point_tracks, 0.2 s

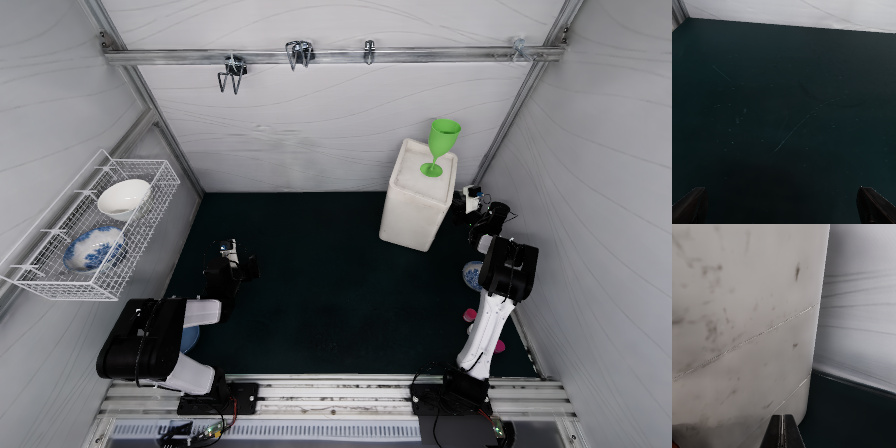R 435 -83 1007, -40 -62 67, 91 -31 26, 0. L -322 119 906, -6 -43 90, 99 -11 2, 89. Camera 851, -1 -62 -79
0: (475.9, 221.5, 0.927)
1: (449.7, 202.7, 1.005)
2: (454.0, 201.1, 1.010)
10: (230.3, 281.4, 0.797)
11: (256.9, 257.6, 0.907)
12: (224.5, 261.1, 0.905)

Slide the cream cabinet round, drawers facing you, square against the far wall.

0: (470.3, 219.1, 0.931)
1: (444.1, 200.8, 1.008)
2: (448.3, 199.1, 1.013)
